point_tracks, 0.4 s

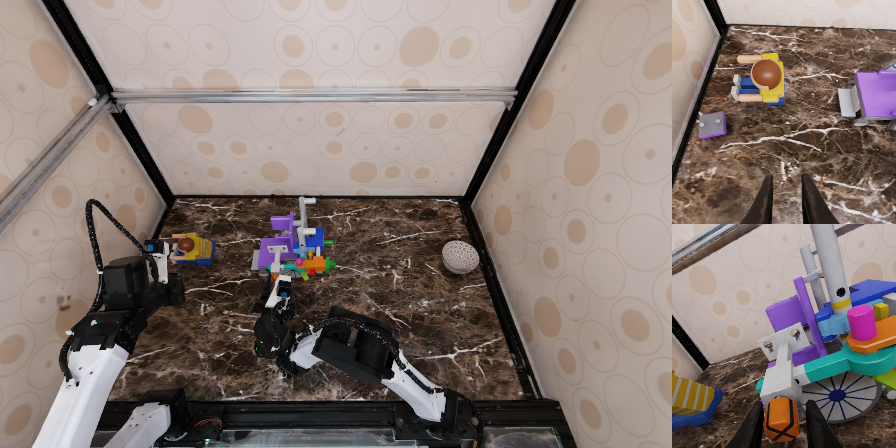R -165 149 852, -4 -79 61, 92 21 33, 32. L -390 134 762, -6 -17 98, 100 -5 5, 20. Camera 888, 1 -64 -77
0: (271.8, 322.2, 0.779)
1: (265.9, 277.5, 0.844)
2: (284.7, 280.3, 0.861)
10: (149.5, 299.1, 0.644)
11: (184.0, 278.4, 0.763)
12: (167.0, 279.5, 0.761)

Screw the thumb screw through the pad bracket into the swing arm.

0: (272.0, 324.4, 0.775)
1: (266.5, 282.3, 0.853)
2: (283.3, 278.1, 0.839)
10: (149.4, 299.1, 0.644)
11: (184.0, 278.4, 0.763)
12: (166.9, 279.4, 0.761)
